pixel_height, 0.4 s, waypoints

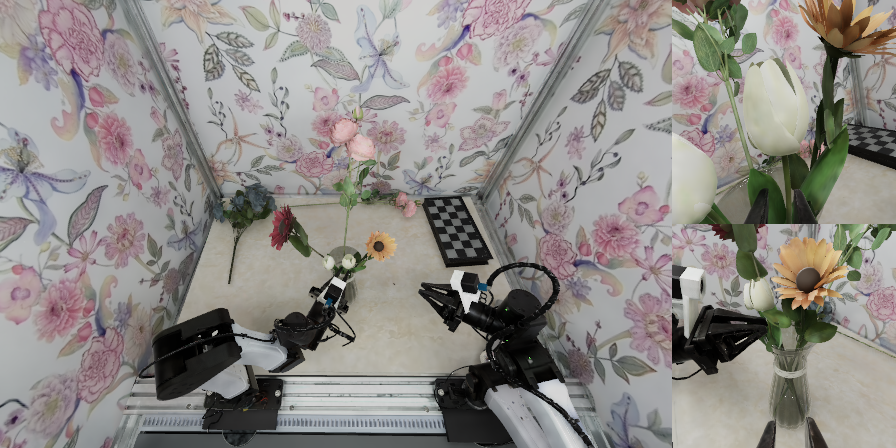R 208 603 299, -84 7 53, 53 0 85, 16. L 17 637 362, 47 -22 85, 88 24 -42, 15. Camera 882, 0 77 64, 100 0 0

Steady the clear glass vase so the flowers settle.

R426290279500500500501 L328291248477508489501
